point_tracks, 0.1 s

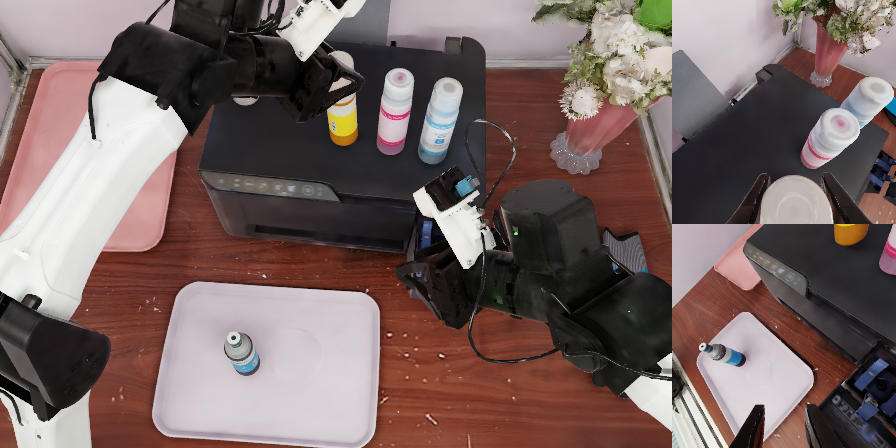R 88 45 650, -65 -10 75, 71 -43 56, 27. L 6 -174 666, 69 -14 71, 56 73 -40, 36. Camera 830, 0 -46 -89
0: (508.9, 283.4, 0.560)
1: (401.4, 274.3, 0.637)
2: (428.1, 254.9, 0.663)
10: (259.0, 66.1, 0.581)
11: (355.6, 87.1, 0.654)
12: (328.1, 56.6, 0.677)

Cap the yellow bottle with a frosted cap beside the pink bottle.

0: (503.5, 276.6, 0.552)
1: (408.6, 268.8, 0.646)
2: (437.4, 256.9, 0.666)
10: (262.8, 74.3, 0.599)
11: (349.8, 90.9, 0.679)
12: (330.1, 70.1, 0.695)
